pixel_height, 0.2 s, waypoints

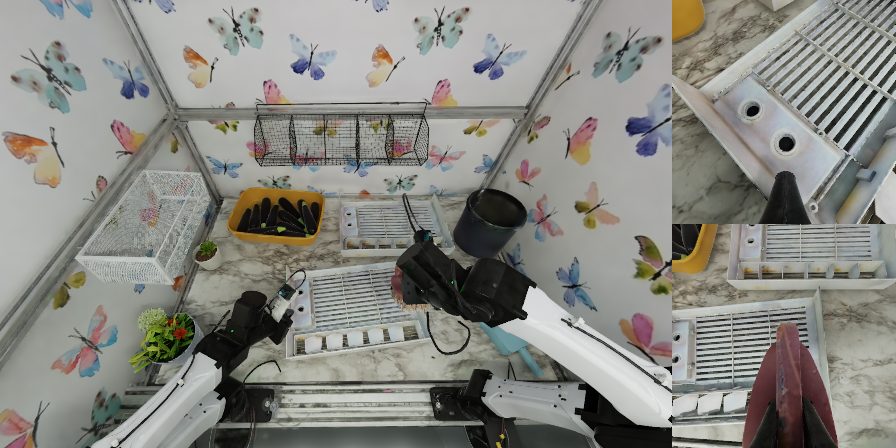R 180 545 273, -6 82 56, 100 4 6, 17. L -135 731 266, 46 69 56, 78 0 -63, 0. Camera 802, 0 77 63, 100 0 0

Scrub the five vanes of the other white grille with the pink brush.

R403294239501506497483 L289315065496500502500
